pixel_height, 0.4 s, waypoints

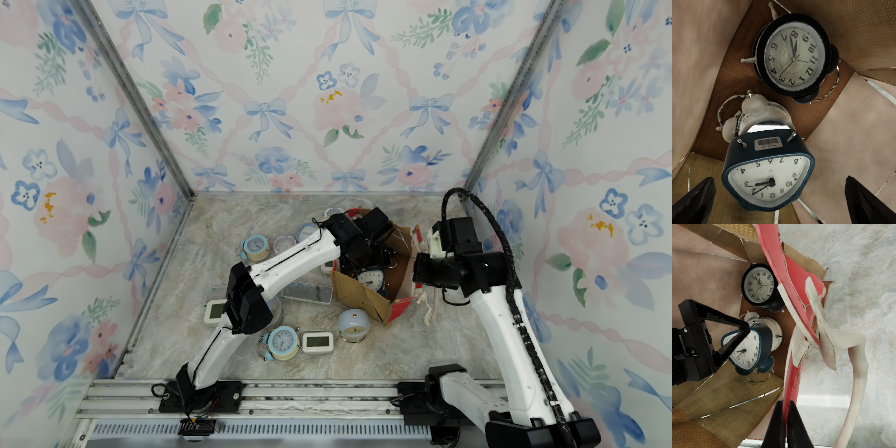R 212 638 358, -19 87 46, 96 26 -9, 3. L 97 726 429, 31 93 21, 94 -33 5, 91. Camera 884, 0 78 63, 100 0 0

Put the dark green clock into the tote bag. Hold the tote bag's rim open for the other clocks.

R420271246501501500497 L374244269519500474501
